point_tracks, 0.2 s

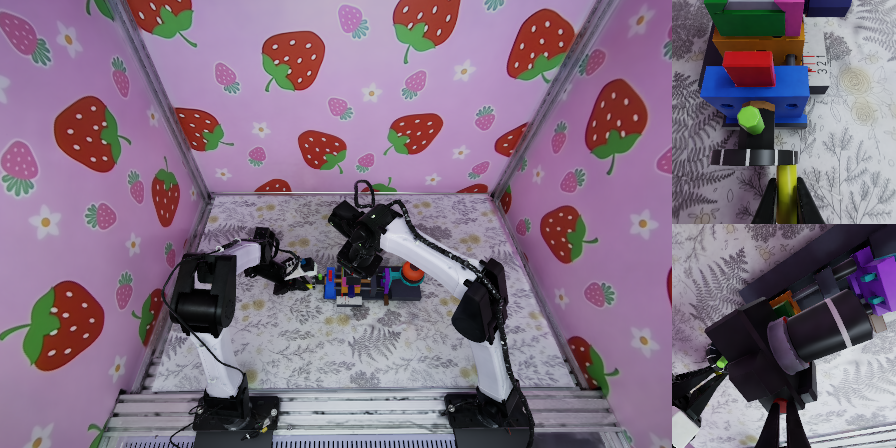R 49 128 833, -13 53 84, 84 50 -19, 5. L -94 188 929, 71 46 54, -2 77 -63, 13. Camera 883, 0 -64 -77
0: (363.0, 250.7, 0.732)
1: (350.0, 268.5, 0.835)
2: (357.8, 273.4, 0.830)
10: (272.7, 270.9, 0.864)
11: (304.7, 290.8, 0.918)
12: (305.6, 281.0, 0.939)

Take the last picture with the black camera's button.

0: (363.5, 247.0, 0.723)
1: (349.5, 264.7, 0.826)
2: (357.4, 269.7, 0.822)
10: (272.7, 270.9, 0.864)
11: (304.9, 288.8, 0.922)
12: (305.4, 282.9, 0.935)
